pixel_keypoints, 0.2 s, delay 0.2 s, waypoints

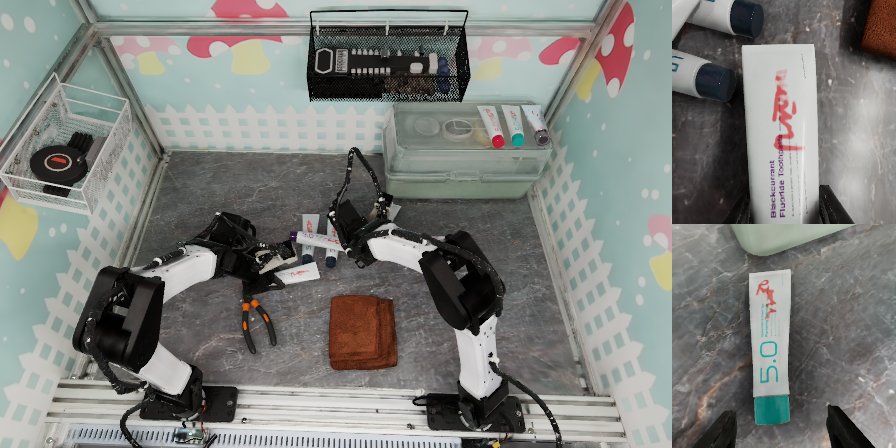R 111 29 1074, 31 -11 95, 90 34 -25, 56. L -144 134 1014, 56 33 76, 28 79 -55, 33. Camera 970, 0 -56 -83

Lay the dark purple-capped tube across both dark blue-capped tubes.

R532528500529510500556525501 L406562498444591503441570496
